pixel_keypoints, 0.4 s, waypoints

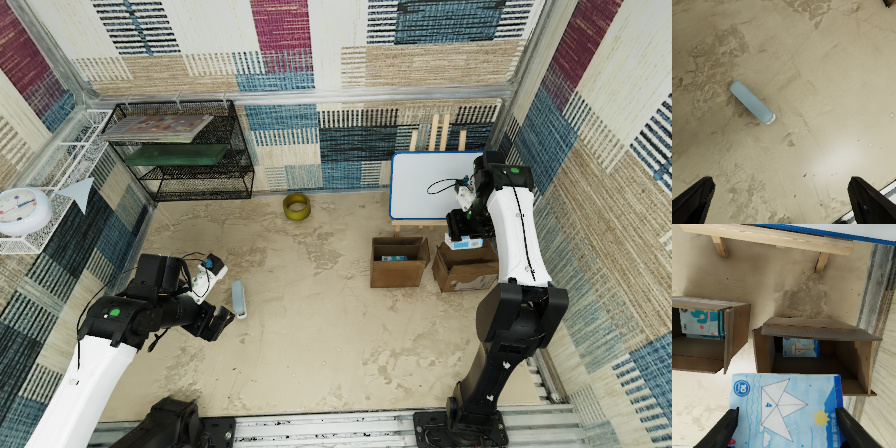R 313 31 833, 2 45 89, 99 -10 3, 63. L -268 180 748, 27 17 95, 85 42 -31, 91. Camera 901, -3 -62 -79

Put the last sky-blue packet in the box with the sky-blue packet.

R653484509628522507645520504 L339629500398643499359604501
